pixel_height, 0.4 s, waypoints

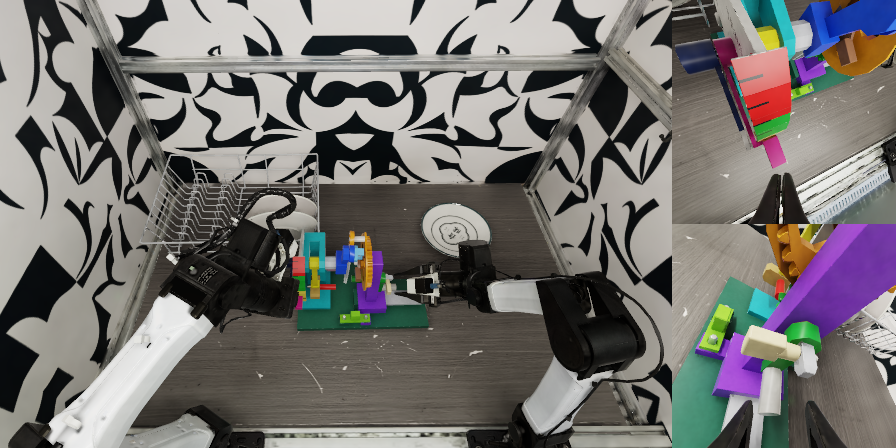R 162 797 459, -92 35 19, -2 -53 85, 38. L -75 647 338, 40 86 32, 90 -30 -31, 0. Camera 887, 1 78 63, 100 -1 0

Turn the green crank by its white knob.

R393287075497501500501 L263322228540530504500
